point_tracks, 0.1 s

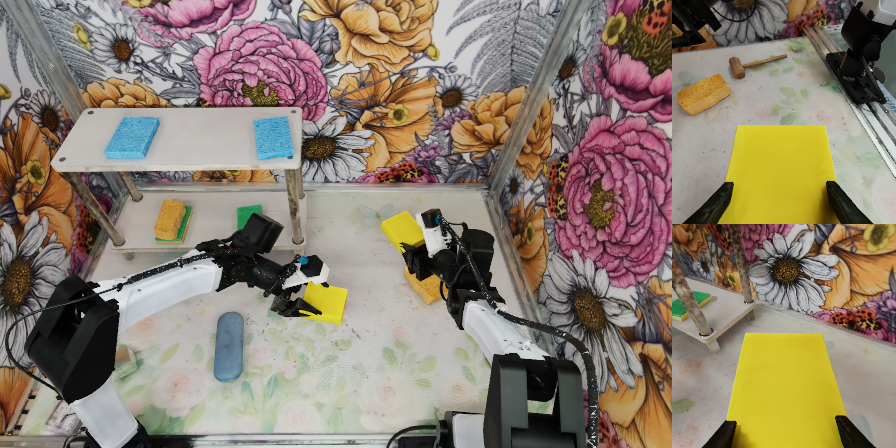R 168 36 872, -47 -43 77, 87 -39 32, 57. L -28 156 794, 85 46 26, -22 75 -62, 58. Camera 880, 1 -64 -77
0: (449.3, 268.2, 0.779)
1: (397.6, 247.5, 0.860)
2: (425.5, 233.6, 0.884)
10: (269.1, 275.7, 0.762)
11: (317.1, 318.6, 0.770)
12: (326.4, 284.8, 0.818)

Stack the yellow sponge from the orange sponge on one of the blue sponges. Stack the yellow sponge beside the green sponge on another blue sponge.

0: (442.9, 255.7, 0.757)
1: (394.8, 231.1, 0.840)
2: (421.1, 221.0, 0.859)
10: (244.6, 266.0, 0.727)
11: (301.8, 298.4, 0.751)
12: (304.3, 268.1, 0.793)
